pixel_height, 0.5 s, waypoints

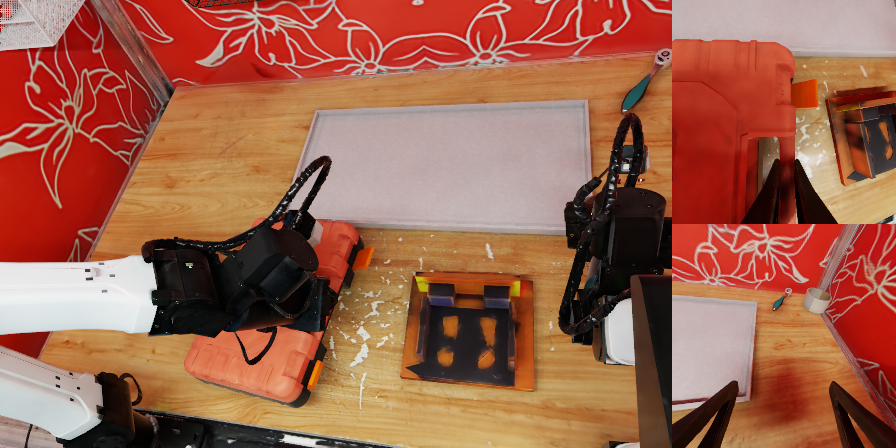R 228 613 412, 40 40 82, 92 -18 -36, 94. L -182 634 345, 33 84 42, 92 -19 -33, 16. Camera 705, -21 79 58, 97 26 0

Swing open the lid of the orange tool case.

R634206092 L329288092503498490497
